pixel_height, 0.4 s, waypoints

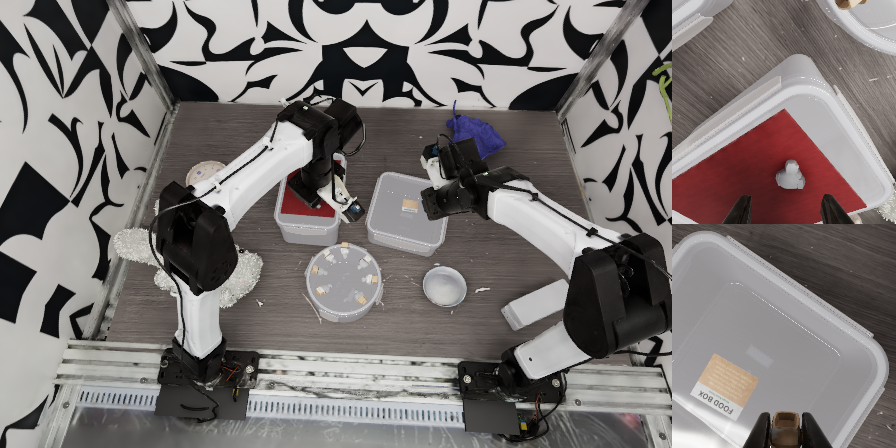R 208 740 450, -15 89 44, 95 0 33, 16. L -48 693 438, -4 99 12, -69 6 -73, 40. Camera 843, -1 88 47, 100 1 0

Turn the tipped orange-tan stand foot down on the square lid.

R427194127549496519495 L317197150500500500501
